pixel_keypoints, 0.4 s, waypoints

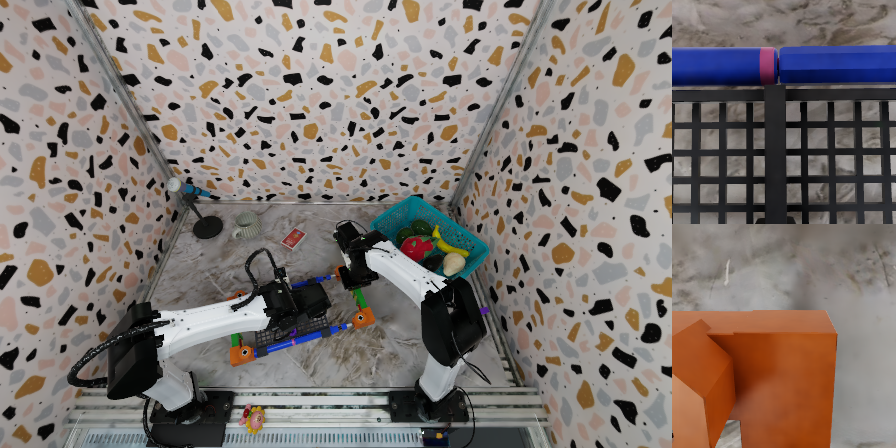R 58 183 861, -5 53 84, 95 -23 21, 16. L -134 241 797, -15 20 97, 96 -22 19, 8. Camera 889, 1 -64 -76

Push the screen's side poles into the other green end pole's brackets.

R520567492513592495520589491 L452635501457627500450630502
